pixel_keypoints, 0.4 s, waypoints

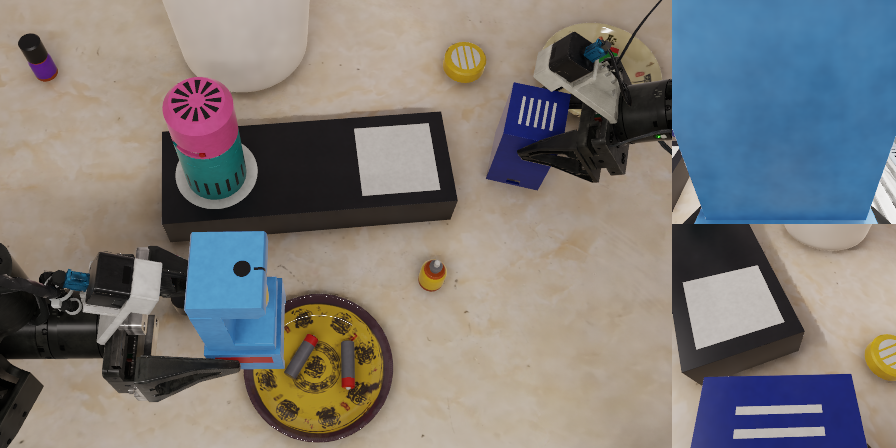R 212 -104 755, -78 3 63, 26 -89 37, 64. L -92 83 593, 100 0 6, 2 90 -43, 64. Camera 745, 2 -42 -91

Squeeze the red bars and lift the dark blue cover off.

R809359526690406530696357512 L244651501389687516391612486
